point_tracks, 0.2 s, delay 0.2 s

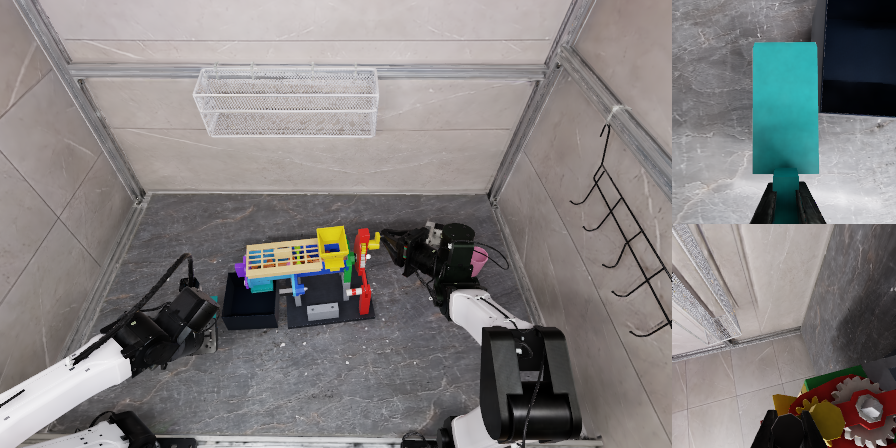R 117 29 849, -67 -40 63, 3 83 56, 15. L -289 238 799, -5 21 98, 99 -10 7, 14. Camera 873, 0 -65 -76
0: (430.3, 260.9, 0.774)
1: (387.4, 230.2, 0.839)
2: (386.7, 242.7, 0.859)
10: (182.5, 339.8, 0.681)
11: (210.1, 333.4, 0.800)
12: (194.2, 335.2, 0.797)

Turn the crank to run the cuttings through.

0: (423.8, 258.2, 0.812)
1: (383.0, 229.6, 0.877)
2: (382.4, 240.6, 0.896)
10: (182.4, 339.8, 0.681)
11: (206.8, 333.8, 0.799)
12: (197.3, 334.9, 0.798)
